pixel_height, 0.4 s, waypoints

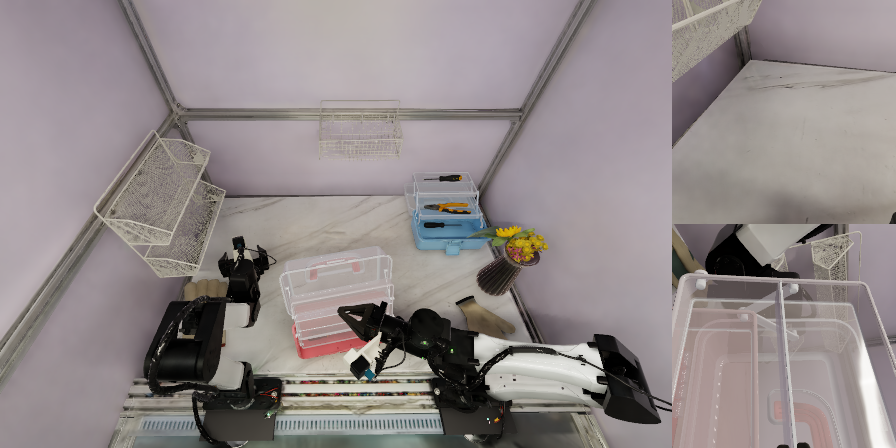R 21 613 235, -92 8 39, -1 -99 17, 5. L -296 748 483, -36 25 90, 93 11 34, 92. Camera 877, 0 78 63, 100 -1 0

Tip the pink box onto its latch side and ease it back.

R348334244528506498495 L243252130
